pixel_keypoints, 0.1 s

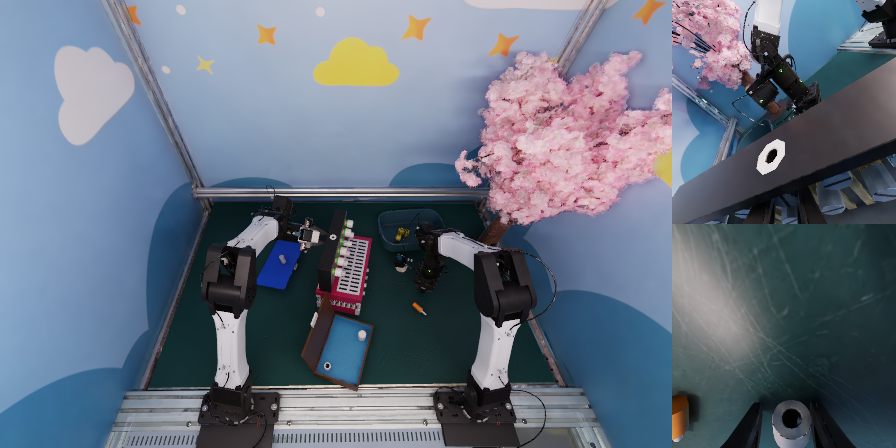R 297 210 993, 3 68 73, 51 -64 58, 36. L -11 47 885, 99 17 2, -17 98 -6, 17. Camera 903, 1 -65 -76

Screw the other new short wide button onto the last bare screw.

R604565485584601491591578497 L457513500495530500497516500
